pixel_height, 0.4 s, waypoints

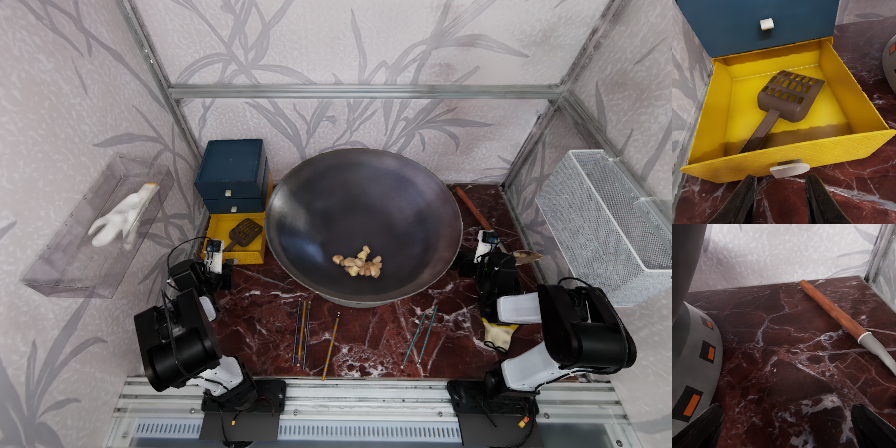R 397 795 494, 4 39 92, 100 6 -7, 88. L -342 800 464, 3 47 88, 99 12 -9, 33. Camera 881, -1 80 60, 100 1 0

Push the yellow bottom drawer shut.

R470251086 L225263065523487491520
